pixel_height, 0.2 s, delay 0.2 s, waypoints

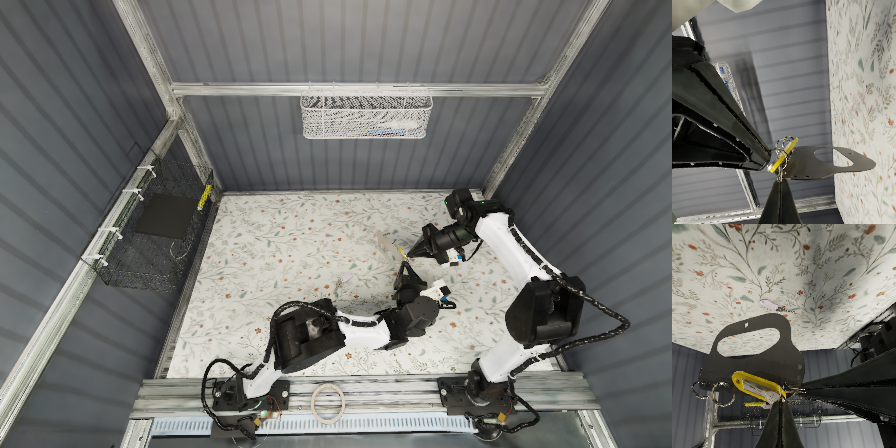R 218 700 427, -70 71 -2, -4 -7 -100, 2. L 197 716 401, 5 4 100, -18 98 -3, 2. Camera 900, 0 79 61, 100 0 0

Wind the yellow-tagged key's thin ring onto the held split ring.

R413255199500500498498 L407264192501502494498
